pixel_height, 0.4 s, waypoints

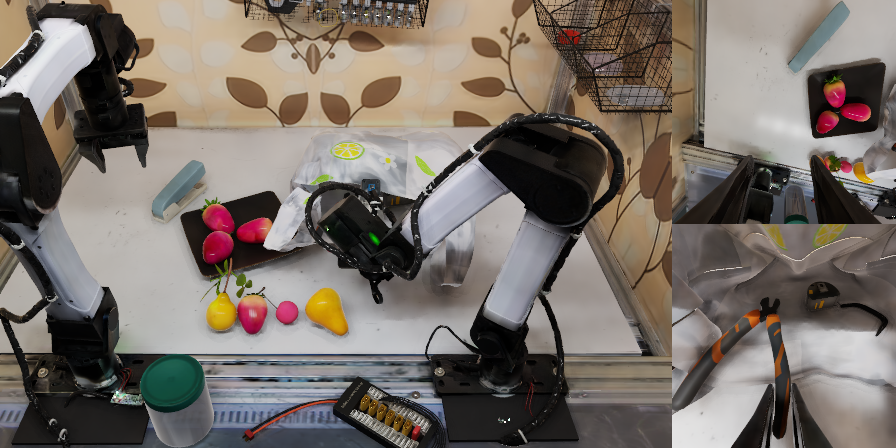R 50 698 772, -5 54 84, 100 5 2, 15. L -348 534 784, -4 99 15, 97 0 25, 55. Camera 756, 0 65 76, 100 0 0

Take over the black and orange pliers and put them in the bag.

R368209048506476494485 L123162222500500500499
